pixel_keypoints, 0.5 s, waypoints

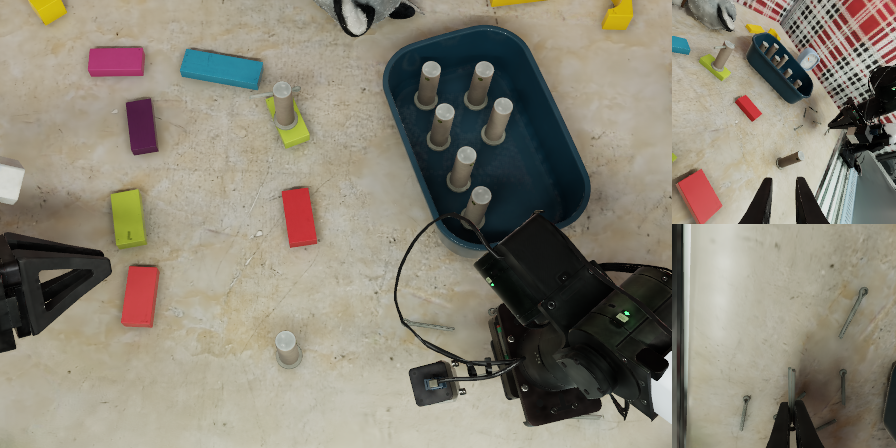R 163 133 788, -14 27 95, -22 -95 24, 3. L -205 35 722, 87 -22 43, 48 32 -82, 15. Camera 853, 0 -36 -93

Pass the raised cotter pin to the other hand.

R676664440596624446588598431 L176646499323573510309557503
